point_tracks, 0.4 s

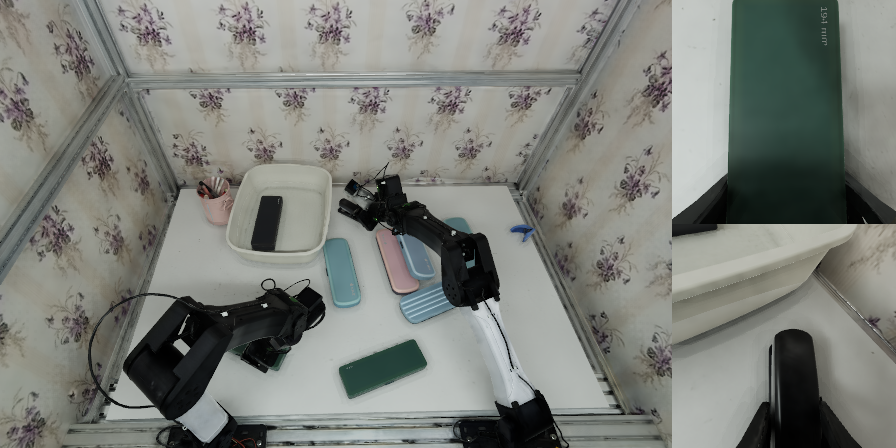R 64 -40 1139, -54 -5 84, 59 -73 33, 31. L -185 290 882, -47 42 77, 37 -70 61, 68. Camera 878, 1 -64 -77
0: (382.0, 211.9, 1.038)
1: (352.0, 217.0, 1.130)
2: (361.5, 204.9, 1.147)
10: (275.6, 336.8, 0.789)
11: (266.9, 329.9, 0.909)
12: (248.5, 363.4, 0.855)

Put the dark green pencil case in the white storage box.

0: (383.9, 204.1, 1.007)
1: (356.1, 206.2, 1.105)
2: (360.0, 201.4, 1.112)
10: (268.6, 309.9, 0.737)
11: (260.6, 310.2, 0.850)
12: (246.6, 326.5, 0.824)
